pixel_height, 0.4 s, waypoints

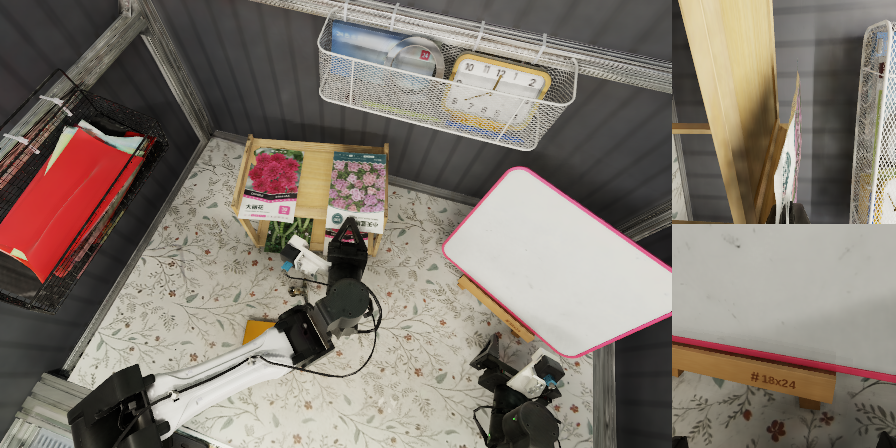R 367 726 43, 45 36 82, 86 8 -51, 90. L 25 562 256, 10 9 99, 5 -100 8, 1. Camera 807, 0 91 42, 100 0 0

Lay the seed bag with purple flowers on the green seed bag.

R515354082 L347225254502498498499
